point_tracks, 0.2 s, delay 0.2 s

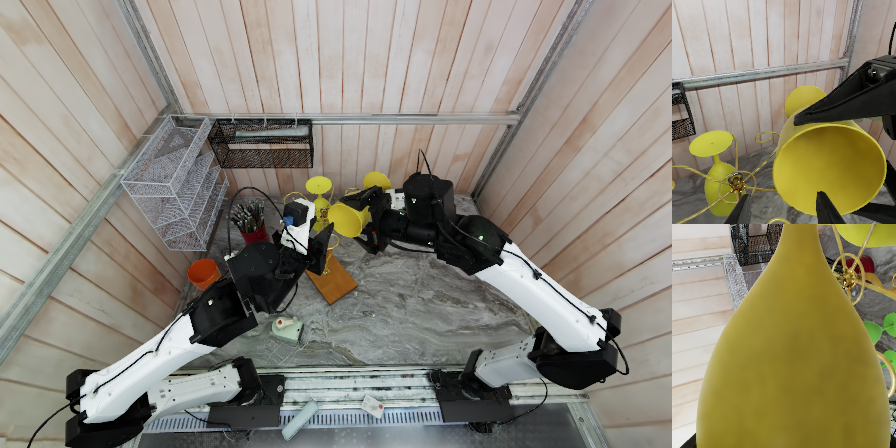R 29 -16 585, -78 -17 60, 24 81 53, 79. L -30 1 553, 48 -65 59, 88 36 -32, 36. Camera 882, 0 -63 -78
0: (401.5, 225.8, 0.514)
1: (344.3, 196.3, 0.559)
2: (354.1, 234.7, 0.612)
10: (286.1, 268.8, 0.482)
11: (333.3, 229.6, 0.544)
12: (309.4, 219.5, 0.562)

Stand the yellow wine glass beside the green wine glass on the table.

0: (403.2, 225.6, 0.511)
1: (346.3, 197.2, 0.558)
2: (354.5, 232.1, 0.606)
10: (286.4, 269.1, 0.483)
11: (333.7, 230.1, 0.544)
12: (309.6, 219.8, 0.562)
